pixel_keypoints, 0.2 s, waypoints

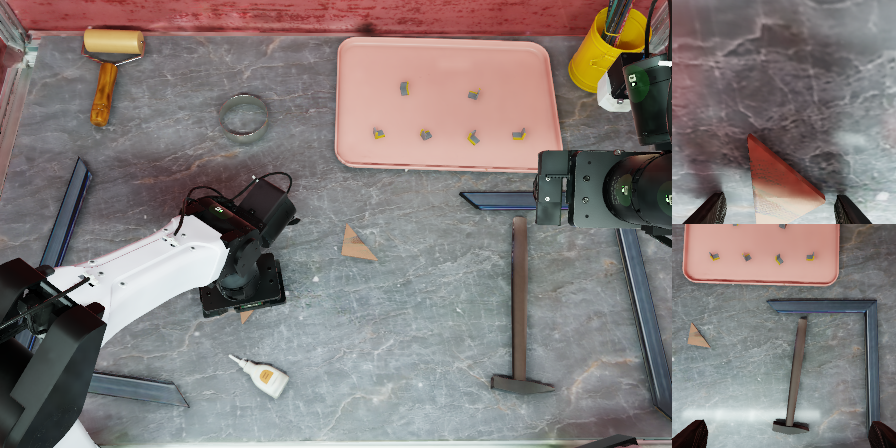R 251 -35 574, 0 -7 100, 100 1 0, 88. L -129 112 847, -1 41 91, 98 -18 9, 61. Camera 836, 1 -40 -92

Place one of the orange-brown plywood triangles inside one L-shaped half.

R817451500 L403569502441602501390615503
